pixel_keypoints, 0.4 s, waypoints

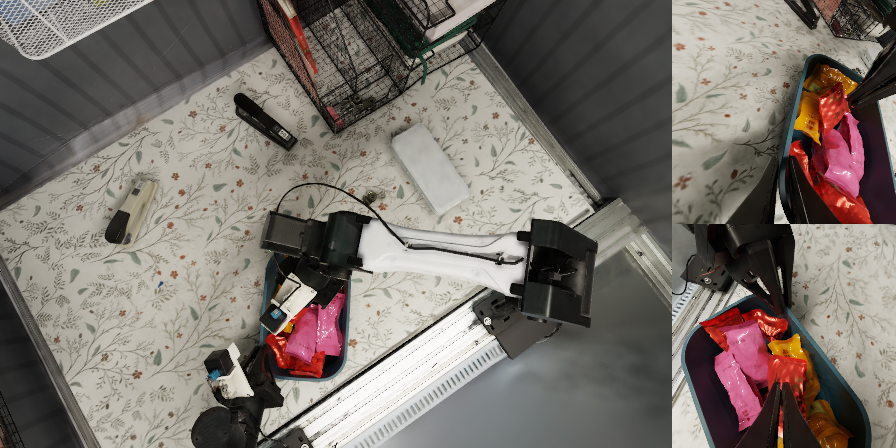R -72 142 660, -36 65 67, -80 -59 14, 0. L -140 240 676, 7 -64 77, 93 -24 -28, 9. Camera 774, 0 -16 -99

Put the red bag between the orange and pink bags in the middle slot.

R482560500474633495447601504 L409794500431691501420694499
